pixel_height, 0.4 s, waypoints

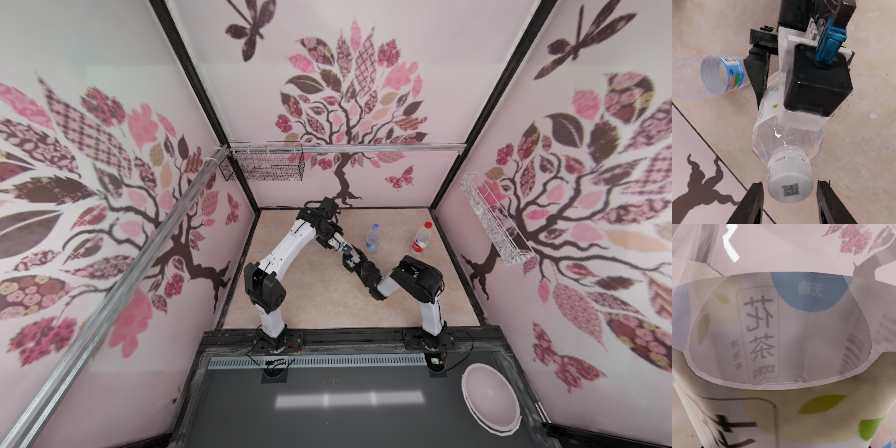R 54 791 488, -46 9 88, 77 -46 44, 60. L -3 667 459, 37 90 22, -65 42 -64, 34. Camera 894, -1 77 64, 100 1 0

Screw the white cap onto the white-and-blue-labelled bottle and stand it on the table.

R348251103501500500489 L336241236500499500512
